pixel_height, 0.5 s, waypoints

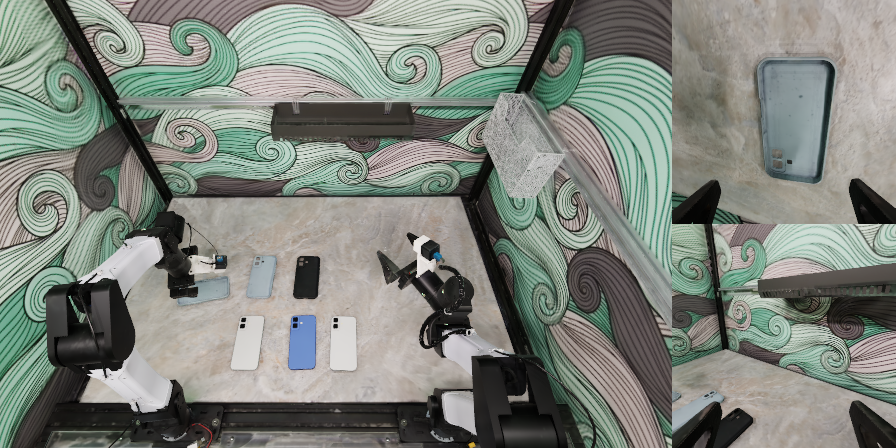R 143 638 468, -56 -16 81, 82 1 57, 92. L -404 801 475, -2 98 19, 21 19 -96, 92. Camera 885, 0 76 65, 100 0 0

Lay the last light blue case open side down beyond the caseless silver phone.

R396246248500500500501 L196289028480498498501
